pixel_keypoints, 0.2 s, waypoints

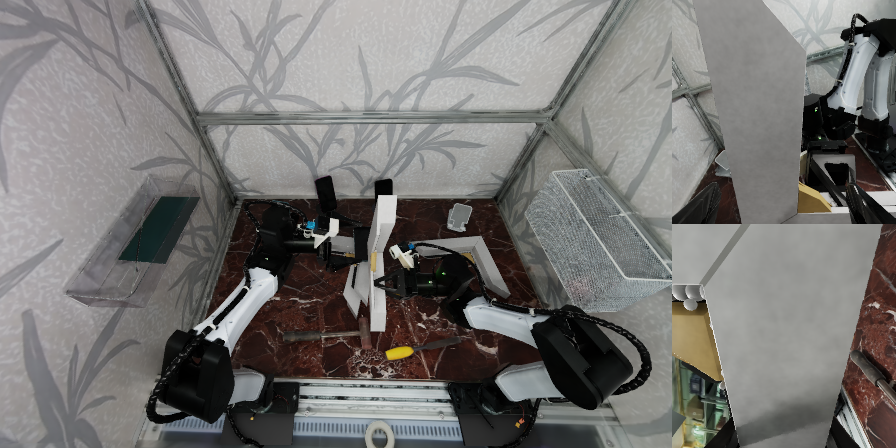R 108 158 713, -100 1 2, 3 39 92, 41. L 48 42 644, 100 1 -5, -3 92 -40, 85. Camera 892, -3 -62 -79

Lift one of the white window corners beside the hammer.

R588590502543588513540594494 L483522503535550510532492506
